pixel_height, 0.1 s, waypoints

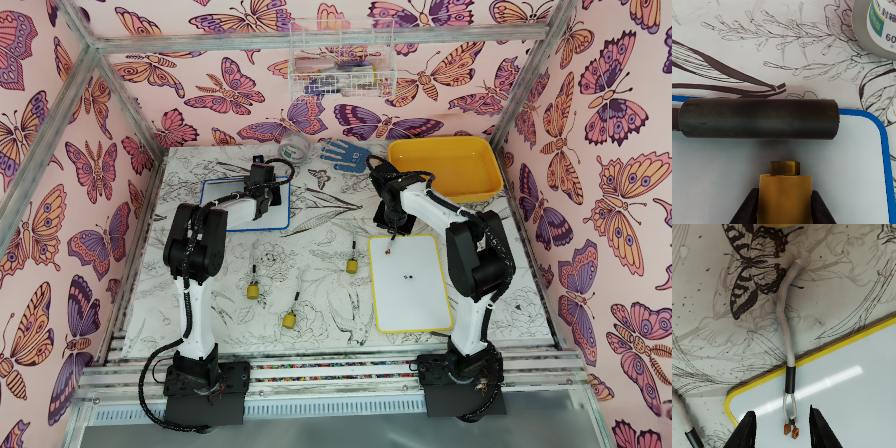R 153 903 525, 8 98 20, 91 0 -40, 33. L -229 947 682, -9 71 69, 99 1 11, 31. Camera 974, -1 86 51, 100 1 0

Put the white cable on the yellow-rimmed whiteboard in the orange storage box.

R394228071500500500501 L266191028500500500517
